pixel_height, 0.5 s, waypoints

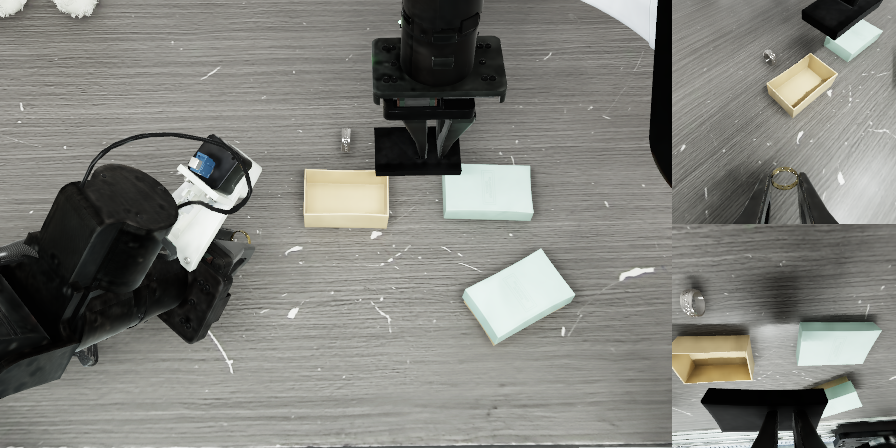R 93 647 415, 5 98 -20, 100 -5 0, 11. L -77 672 327, 51 65 57, 75 -1 -66, 17. Camera 733, 1 89 46, 100 -2 0

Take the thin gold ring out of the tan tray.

R386153071506502495496 L243233088517513486495
